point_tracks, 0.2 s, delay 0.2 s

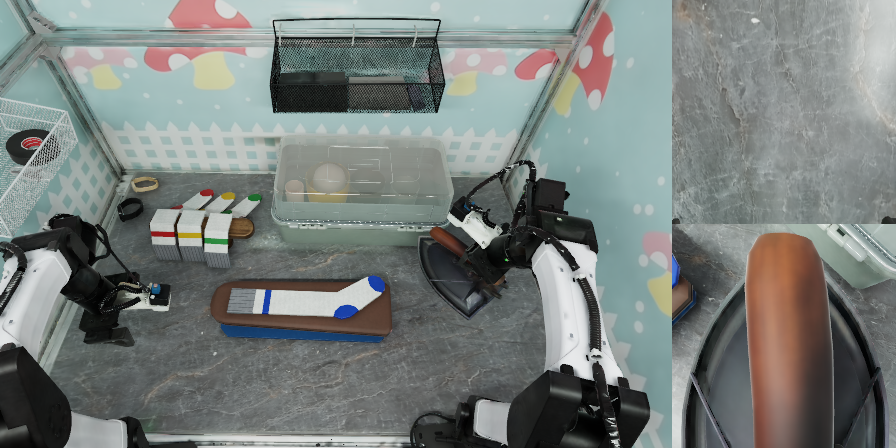R 260 66 778, -29 19 94, 75 -56 35, 28. L -395 186 774, 15 60 79, 9 78 -62, 84. Camera 871, 2 -61 -79
0: (513.5, 250.3, 0.666)
1: (461.8, 265.6, 0.770)
2: (477.6, 251.0, 0.787)
10: (92.1, 291.1, 0.680)
11: (125.2, 346.4, 0.742)
12: (137.2, 296.1, 0.806)

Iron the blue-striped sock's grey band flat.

0: (538.9, 251.1, 0.697)
1: (493.2, 261.0, 0.809)
2: (501.1, 257.6, 0.814)
10: (92.2, 291.1, 0.680)
11: (125.3, 346.3, 0.742)
12: (137.2, 296.2, 0.806)
